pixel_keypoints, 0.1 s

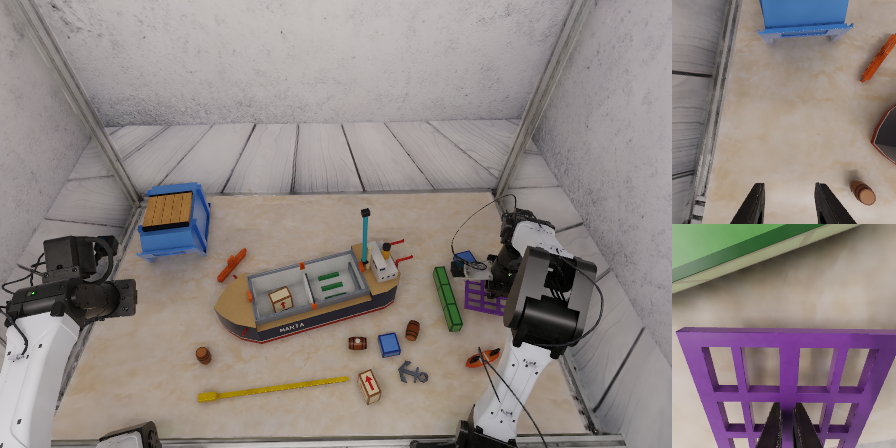R 386 172 947, 0 65 76, 24 -74 63, 9. L -426 148 760, -14 16 98, 99 -5 15, 33. Camera 865, -1 -66 -75

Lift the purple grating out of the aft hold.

R670569510654613513654603506 L259614500304609500272612499
